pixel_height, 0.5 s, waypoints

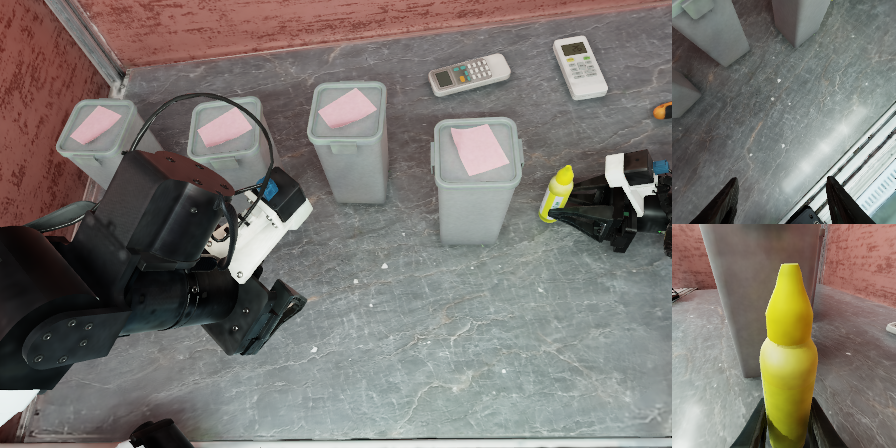R 209 651 357, -96 8 26, 26 1 97, 29. L -138 457 183, 35 87 35, 71 0 -71, 60. Camera 697, -14 87 47, 99 16 0

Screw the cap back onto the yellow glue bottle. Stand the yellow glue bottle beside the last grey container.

R560200050503500500486 L273285239500500500499
